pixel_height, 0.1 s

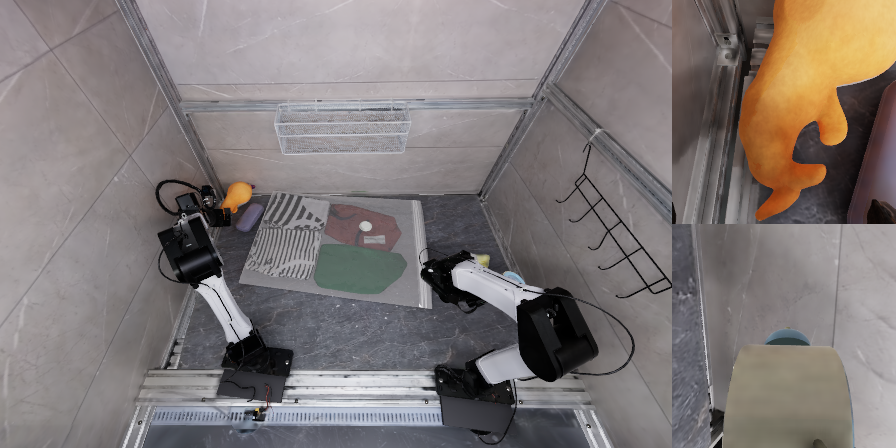R 447 711 330, 94 30 19, 30 -95 1, 49. L -471 799 682, -4 67 74, 100 2 4, 90. Camera 884, -1 78 62, 100 1 0

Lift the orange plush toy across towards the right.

R505288185494499494458 L218216080499501499501
